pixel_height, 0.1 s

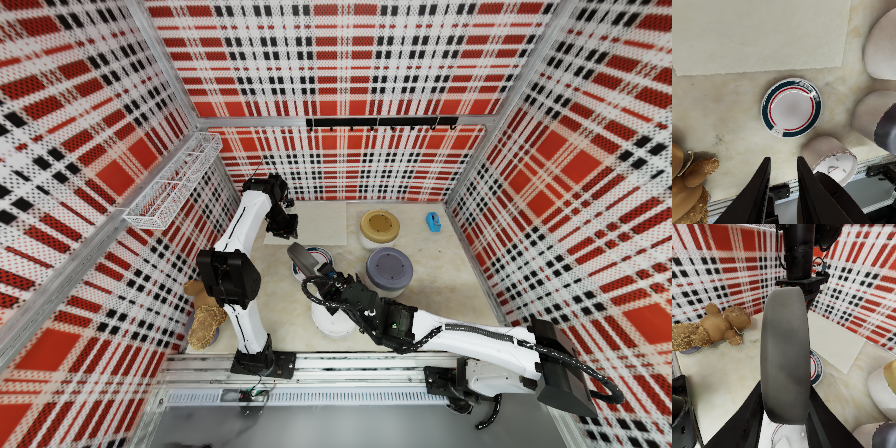R -44 549 250, -65 33 69, 70 -10 71, 36. L -167 598 438, 21 98 5, 97 -21 -8, 29. Camera 796, 0 77 64, 100 1 0

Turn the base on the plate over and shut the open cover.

R328281266474518544464 L292239189493500499501
